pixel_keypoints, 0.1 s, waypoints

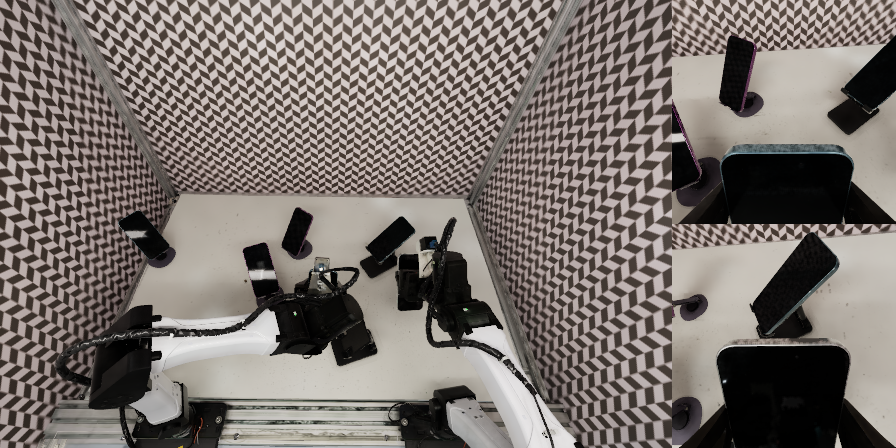R 192 129 782, -20 -16 97, 98 0 20, 71. L -33 148 758, 5 -37 93, 100 8 -2, 71. Camera 869, 1 -63 -78

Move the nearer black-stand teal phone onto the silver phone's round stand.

R599603500560577502590575499 L482641534504598528472593531
